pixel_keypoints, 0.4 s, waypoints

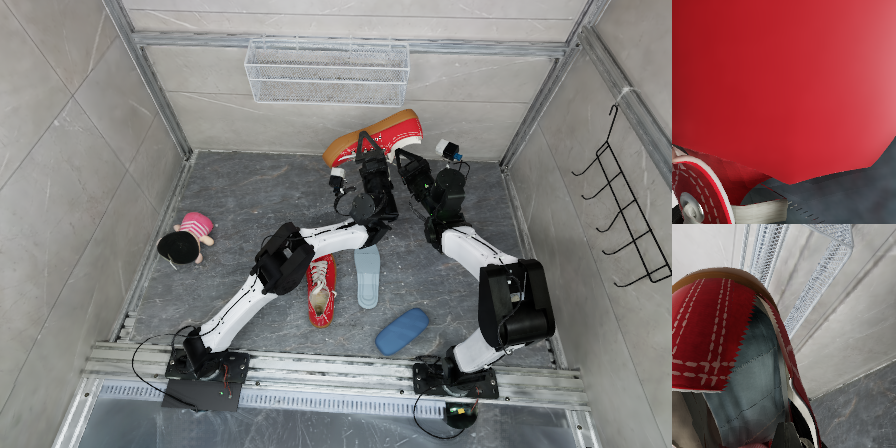R 158 -175 873, -45 -79 42, 34 29 90, 0. L 77 -201 874, -24 -95 19, -22 -13 -97, 86. Camera 938, 0 -56 -83

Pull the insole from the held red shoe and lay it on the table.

R593446480564385468566390469 L544447503530373527533388482
